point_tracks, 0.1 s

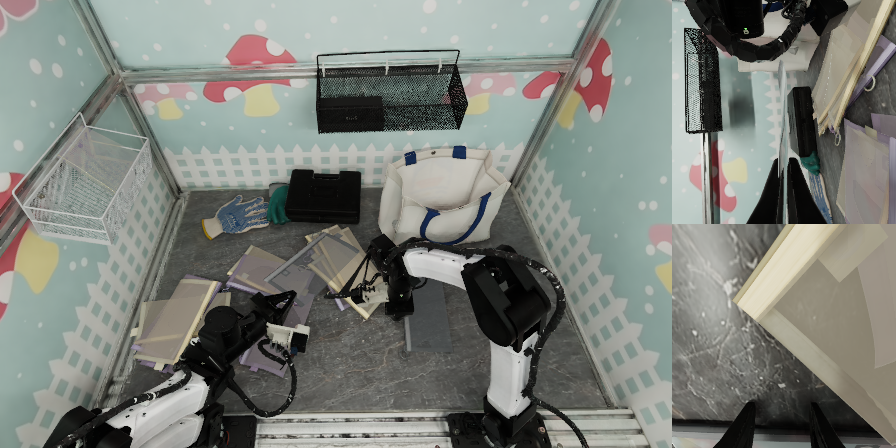R 156 224 947, 4 65 76, 3 -76 65, 37. L -102 164 821, 66 -47 59, -9 72 68, 1. Camera 886, -1 -64 -77
0: (400.1, 286.1, 0.856)
1: (396.7, 320.2, 0.928)
2: (394.9, 300.2, 0.965)
10: (248.3, 330.7, 0.751)
11: (290.7, 299.2, 0.828)
12: (290.7, 293.6, 0.814)

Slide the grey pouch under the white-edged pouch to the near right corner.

0: (404.3, 286.5, 0.857)
1: (399.3, 320.2, 0.931)
2: (397.8, 300.5, 0.967)
10: (248.3, 330.7, 0.751)
11: (290.7, 299.0, 0.828)
12: (290.8, 293.8, 0.814)
